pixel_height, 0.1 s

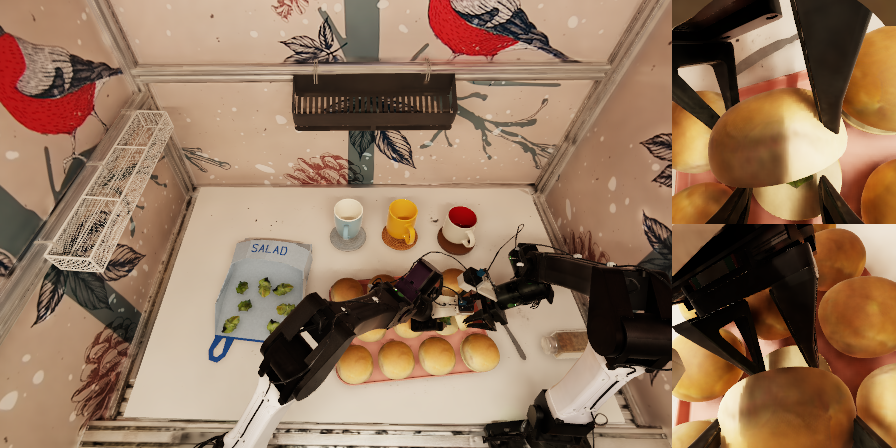R 293 835 379, -78 63 -4, 12 20 97, 69. L 245 853 377, 65 75 15, -6 24 -97, 49. Camera 897, -1 79 61, 100 1 0

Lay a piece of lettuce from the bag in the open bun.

R462311062500500500498 L439314048500500500501
